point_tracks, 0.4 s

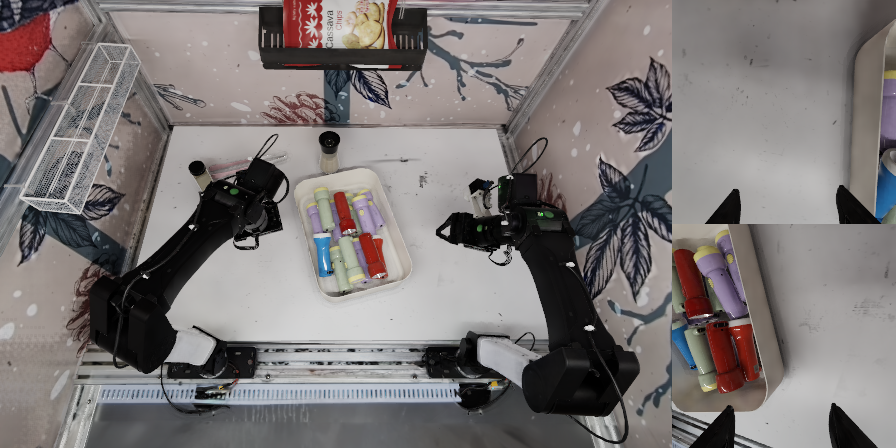R 266 25 811, -42 10 90, 90 20 39, 60. L -183 4 840, -9 15 98, 96 -26 13, 59. Camera 911, 2 -46 -89
0: (493.4, 230.7, 0.703)
1: (437.3, 231.5, 0.796)
2: (463.9, 238.0, 0.827)
10: (252.4, 216.9, 0.722)
11: (275.7, 221.4, 0.845)
12: (243.4, 230.0, 0.835)

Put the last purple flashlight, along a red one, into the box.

0: (493.4, 230.8, 0.703)
1: (437.3, 231.6, 0.796)
2: (463.8, 238.0, 0.827)
10: (251.3, 216.3, 0.729)
11: (273.8, 221.2, 0.853)
12: (241.0, 228.8, 0.841)
